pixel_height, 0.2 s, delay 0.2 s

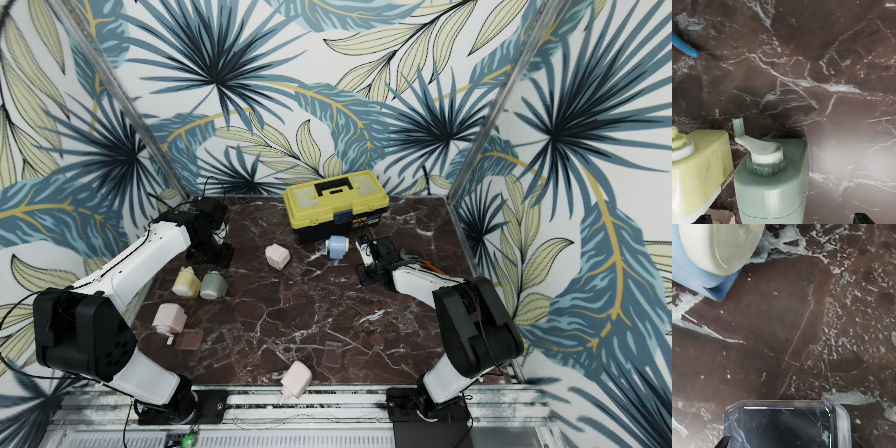R 110 765 412, -23 84 49, 91 1 41, 53. L -348 664 378, -19 97 17, 98 20 -5, 67. Camera 801, 1 78 62, 100 -1 0

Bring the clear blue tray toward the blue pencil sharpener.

R352265064502536499459 L215263137500500500501
